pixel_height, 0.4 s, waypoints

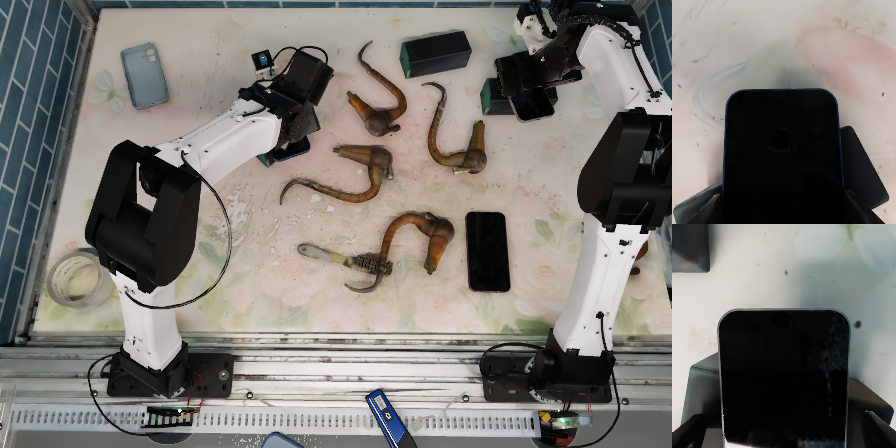R 342 779 560, -8 95 30, 97 1 25, 94. L -114 777 479, -20 82 53, 93 0 36, 71. Camera 843, -1 94 34, 100 1 0

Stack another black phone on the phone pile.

R524083065499500499500 L280120066500500500460
